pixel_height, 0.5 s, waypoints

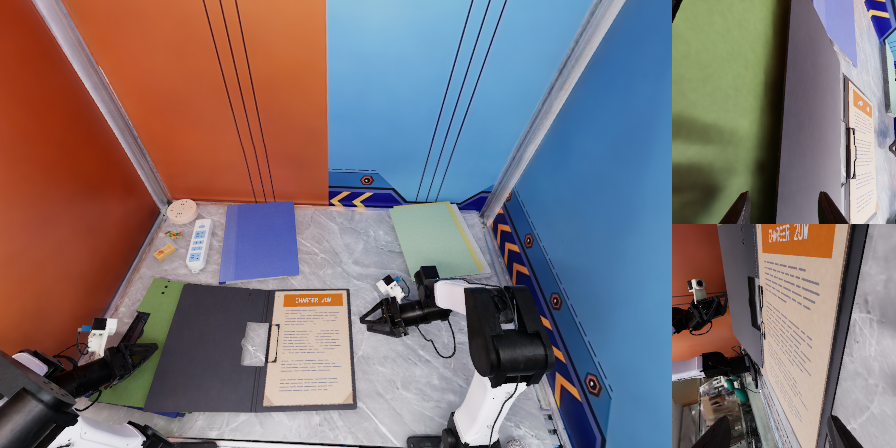R 91 767 328, -92 38 -8, 38 93 2, 55. L -436 766 257, 57 53 63, 63 -77 8, 38. Camera 835, 1 76 65, 100 -1 0

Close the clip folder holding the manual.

R369324068500500500501 L152352059507500500501
